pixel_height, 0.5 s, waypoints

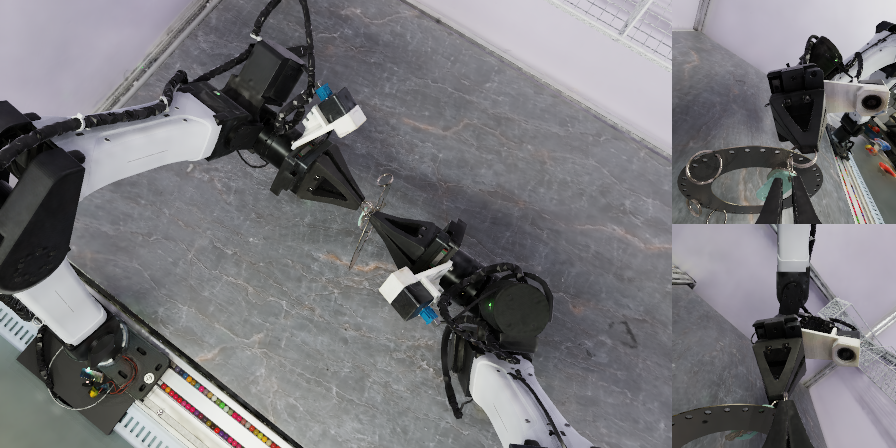R 55 592 170, -82 -11 56, 45 -72 52, 2. L 21 607 207, 80 11 -60, -45 -55 -70, 6. Camera 769, 0 96 27, 100 0 0

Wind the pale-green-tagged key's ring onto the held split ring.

R381222177500500500498 L351198164501500499501
